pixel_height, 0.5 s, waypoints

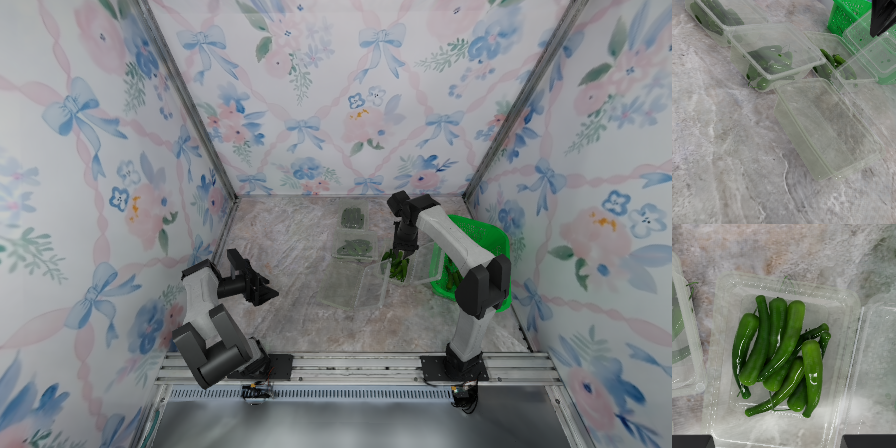R 221 740 440, 7 98 17, 97 -3 -22, 20. L -219 758 331, 80 41 44, 59 -39 -71, 74. Camera 886, 0 78 62, 100 1 0

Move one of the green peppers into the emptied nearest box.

R396254090496547490503 L271289128500500500501
